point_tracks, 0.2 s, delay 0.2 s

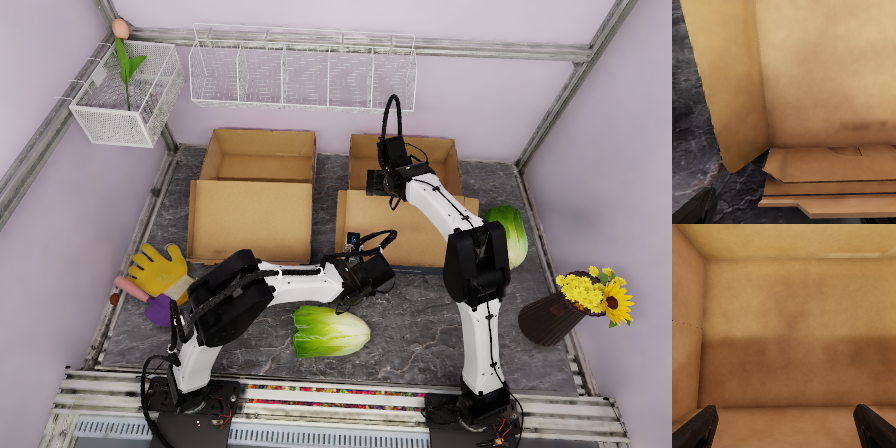R 150 -107 1028, 2 -5 100, 100 6 -2, 91. L 30 130 962, -1 -6 100, 99 11 1, 92. Camera 908, 2 -55 -83
0: (396.0, 183.1, 0.908)
1: (369.9, 184.2, 1.029)
2: (410.2, 186.7, 1.026)
10: (349.7, 284.7, 0.842)
11: (369.1, 276.5, 0.963)
12: (326.3, 272.0, 0.961)

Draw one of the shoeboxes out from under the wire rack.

0: (396.1, 183.4, 0.909)
1: (369.8, 185.7, 1.030)
2: (410.0, 187.9, 1.028)
10: (351.8, 279.8, 0.841)
11: (372.1, 269.0, 0.960)
12: (329.0, 266.3, 0.961)
